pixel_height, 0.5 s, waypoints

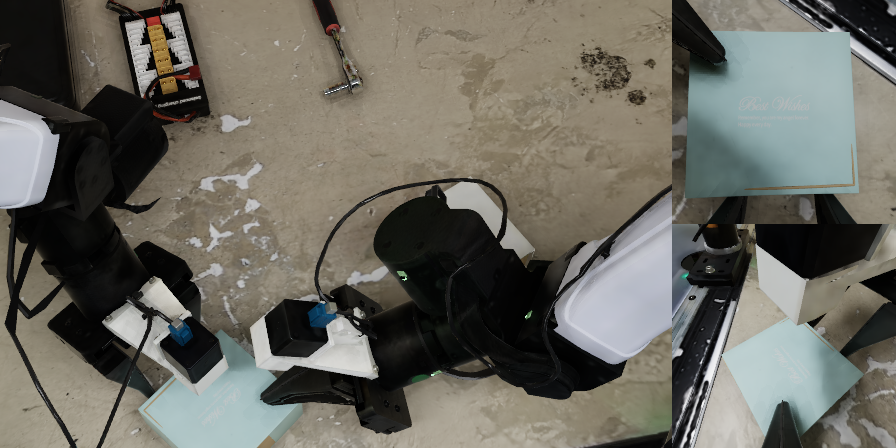R -43 677 236, -85 49 -18, -20 0 98, 0. L -136 700 267, 36 87 -35, -67 -2 -74, 48. Camera 725, 0 87 50, 100 0 0

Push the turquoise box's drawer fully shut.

R285381078500501497541 L156343065500500499501
